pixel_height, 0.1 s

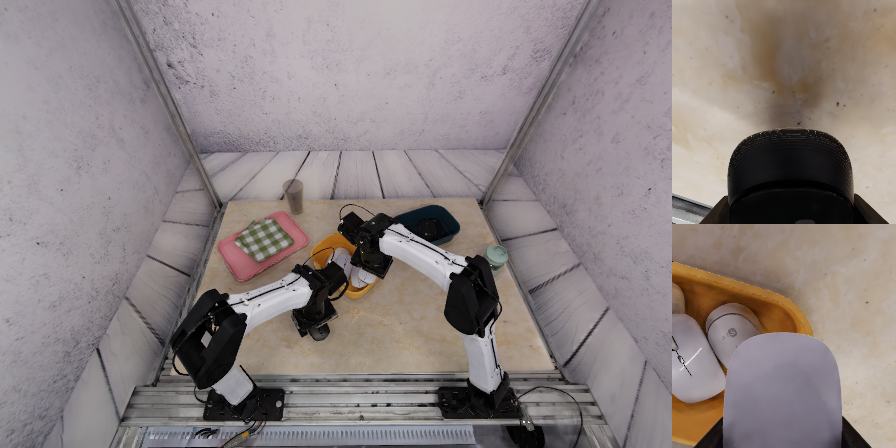R 106 754 466, 11 97 22, 87 2 -50, 55. L -64 819 316, 0 100 -1, 86 1 51, 61. Camera 885, 0 76 65, 100 1 0

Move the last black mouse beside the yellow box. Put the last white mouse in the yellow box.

R365264118491477500494 L327320060501500500494
